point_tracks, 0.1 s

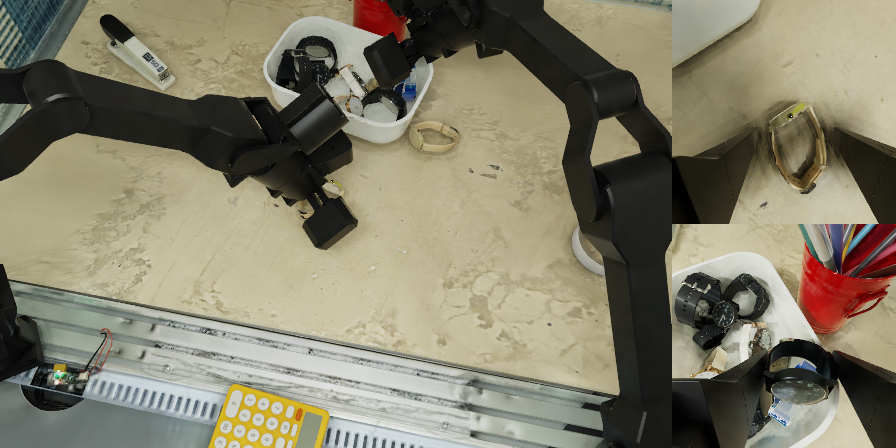R 97 -261 839, -40 -9 91, 79 -54 30, 54. L -19 -39 804, 37 21 90, 51 77 -39, 70. Camera 710, 0 -46 -89
0: (447.8, 31.3, 0.729)
1: (381.9, 60.6, 0.828)
2: (419.1, 38.2, 0.849)
10: (285.0, 171.7, 0.695)
11: (339.0, 220.8, 0.786)
12: (307.2, 173.6, 0.821)

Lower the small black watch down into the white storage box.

0: (443.3, 22.7, 0.717)
1: (387.1, 45.7, 0.821)
2: (404.5, 35.3, 0.831)
10: (284.9, 171.9, 0.695)
11: (338.8, 220.7, 0.786)
12: (307.2, 173.9, 0.821)
